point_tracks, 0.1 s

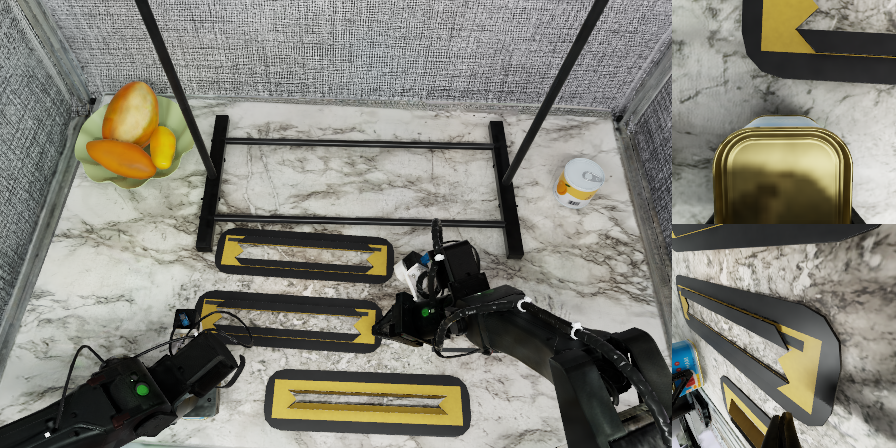R 72 172 886, -71 28 65, 70 38 60, 0. L -220 250 843, -2 16 99, 100 2 2, 54. Camera 893, 0 -50 -87
0: (440.8, 316.5, 0.809)
1: (375.7, 327.7, 0.880)
2: (383.7, 330.8, 0.893)
10: (173.1, 396.3, 0.725)
11: (218.2, 384.9, 0.844)
12: (170.7, 384.2, 0.842)

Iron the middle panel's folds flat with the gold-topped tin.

0: (440.8, 316.5, 0.809)
1: (375.7, 327.7, 0.881)
2: (383.7, 330.9, 0.893)
10: (172.4, 395.0, 0.723)
11: (214.0, 382.1, 0.843)
12: (173.4, 382.0, 0.842)
